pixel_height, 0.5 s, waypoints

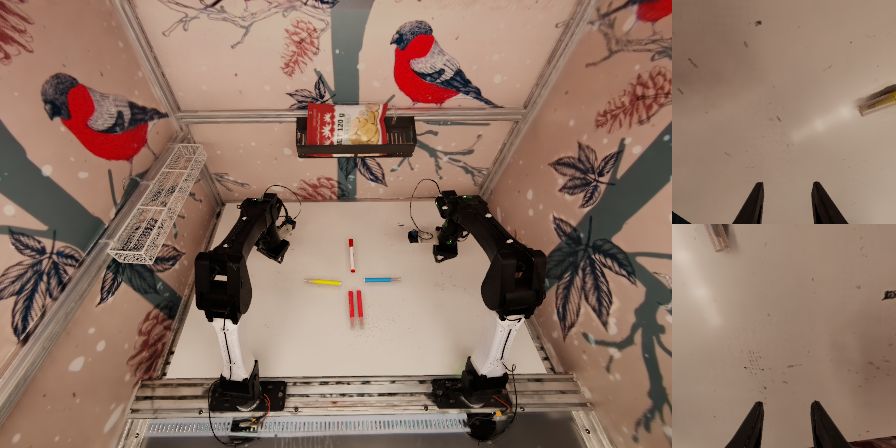R 342 770 502, 1 100 0, 24 0 97, 33. L -205 772 495, -1 100 0, 87 0 -50, 33. Camera 881, 0 77 64, 100 0 0

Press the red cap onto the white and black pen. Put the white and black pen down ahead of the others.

R439256111500500500501 L276259106499500500501
